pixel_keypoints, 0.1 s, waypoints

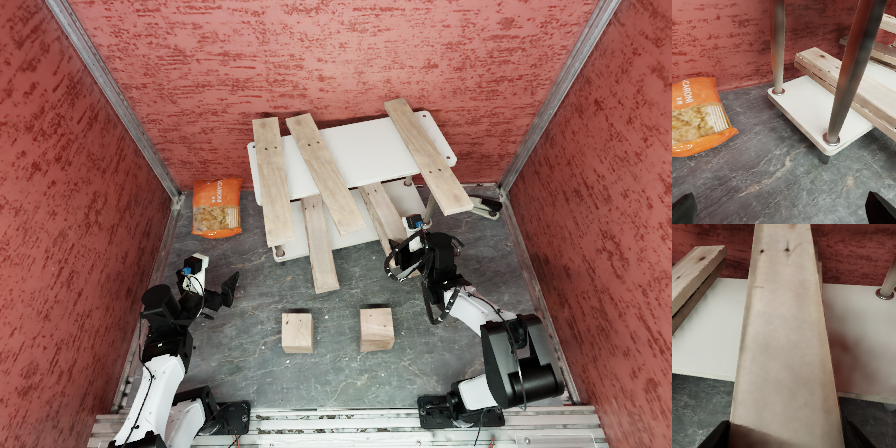R 182 42 996, -36 -45 82, 92 -32 23, 61. L -295 119 907, 35 -60 72, 94 28 -22, 93. Camera 1005, -2 -56 -83

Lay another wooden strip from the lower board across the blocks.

R600567464556540452576521454 L353625499402580501366560499
